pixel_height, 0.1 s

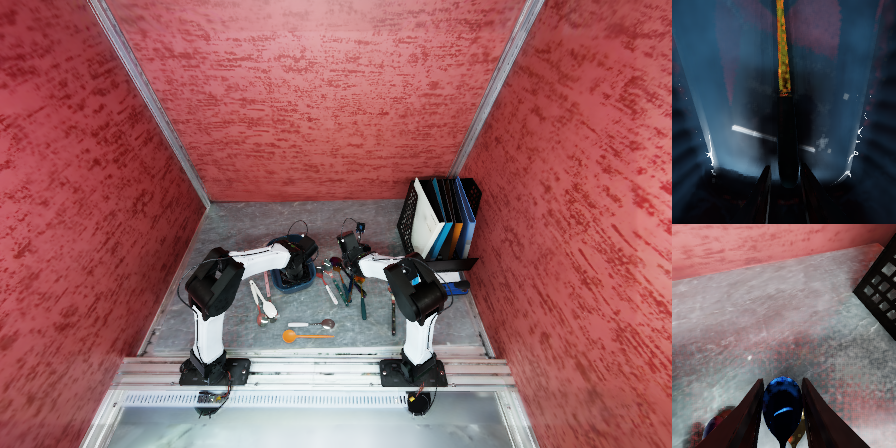R 95 832 570, 14 63 76, 98 2 -19, 38. L -145 883 442, -5 99 13, 94 0 33, 27. Camera 901, 1 77 64, 100 -1 0

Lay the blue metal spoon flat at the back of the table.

R350234092500492499462 L297281018500500500500
